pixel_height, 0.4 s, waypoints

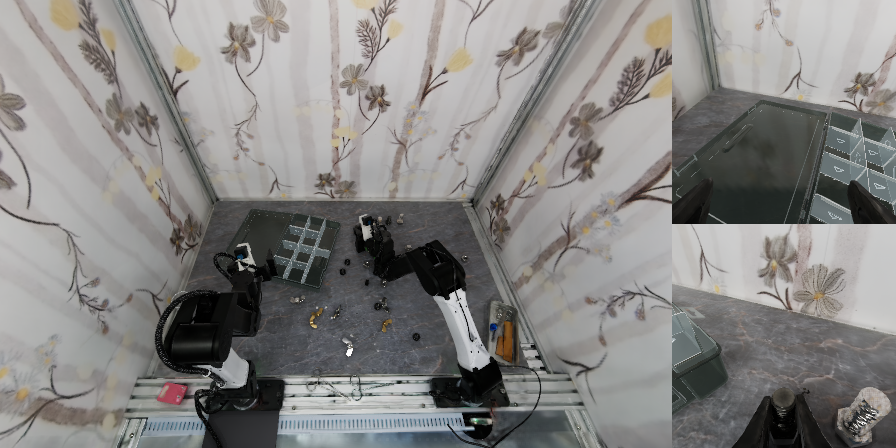R 104 876 691, -44 22 87, 89 0 45, 16. L -250 775 499, -11 16 98, 98 -12 13, 93. Camera 907, 1 77 63, 100 -2 0

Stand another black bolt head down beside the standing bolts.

R360228032501503501484 L255256132
